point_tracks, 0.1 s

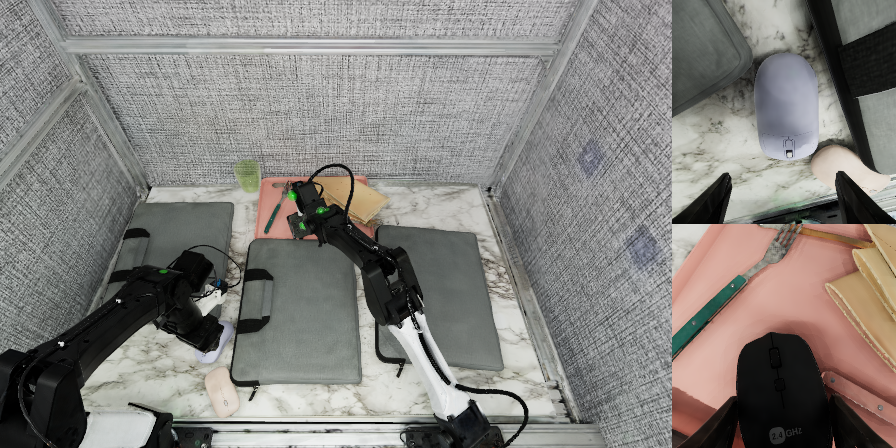R -92 -6 1087, -26 0 97, 91 -32 24, 63. L -309 260 830, -1 64 77, 91 33 -26, 75. Camera 887, 0 -63 -78
0: (313.1, 221.7, 0.971)
1: (291.9, 226.5, 1.077)
2: (318.0, 217.6, 1.097)
10: (183.7, 314.9, 0.738)
11: (217.2, 347.1, 0.818)
12: (183.5, 329.9, 0.842)

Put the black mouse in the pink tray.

0: (310.1, 216.5, 0.968)
1: (289.5, 219.0, 1.072)
2: (311.3, 211.4, 1.091)
10: (183.7, 314.9, 0.738)
11: (217.4, 347.2, 0.818)
12: (183.3, 329.8, 0.843)
